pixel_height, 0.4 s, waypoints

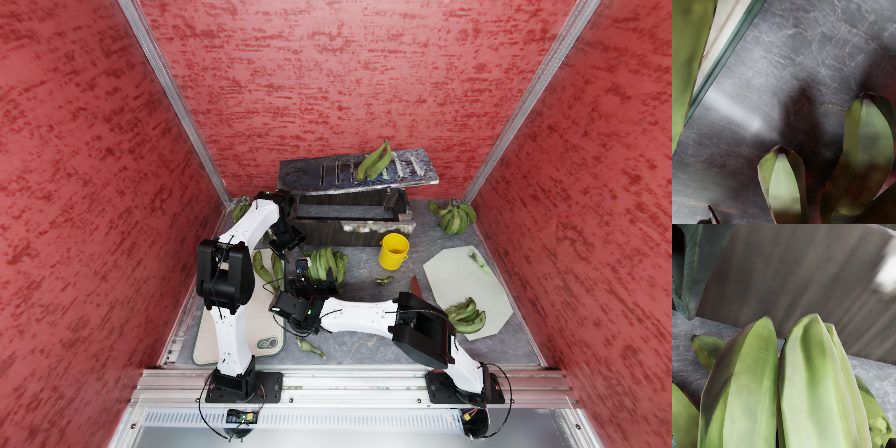R -57 683 353, 10 33 94, 96 -29 0, 87. L -142 693 427, 19 98 -9, 71 -7 70, 54. Camera 797, 1 77 63, 100 -1 0

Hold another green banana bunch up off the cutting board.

R317265111500497502501 L294254104500500500499
